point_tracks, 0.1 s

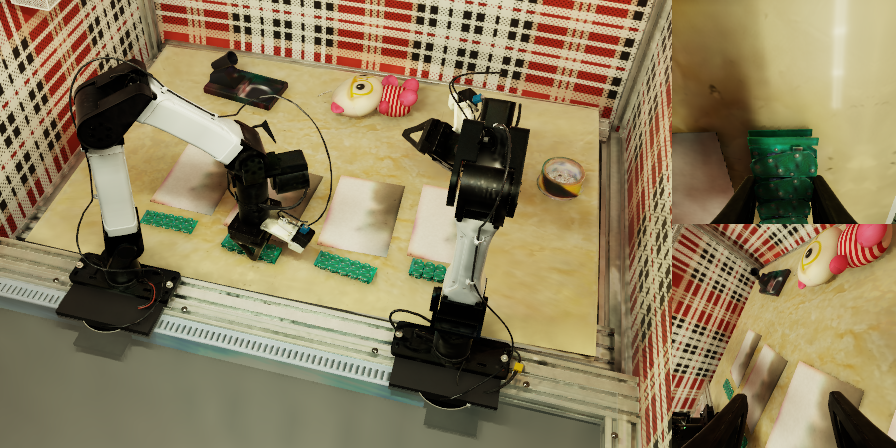R 161 -161 1396, -66 -23 72, 65 31 70, 58. L -150 43 1387, -1 68 73, -38 68 -63, 36. Camera 1068, 0 -68 -73
0: (467.4, 151.0, 1.310)
1: (407.2, 133.1, 1.369)
2: (429.8, 148.8, 1.423)
10: (253.6, 202.7, 1.299)
11: (251.5, 256.5, 1.370)
12: (264.7, 236.2, 1.405)

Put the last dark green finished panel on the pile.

0: (456.9, 153.3, 1.309)
1: (393.2, 132.6, 1.345)
2: (411.5, 146.2, 1.410)
10: (253.7, 202.6, 1.299)
11: (252.4, 255.0, 1.372)
12: (263.8, 237.5, 1.403)
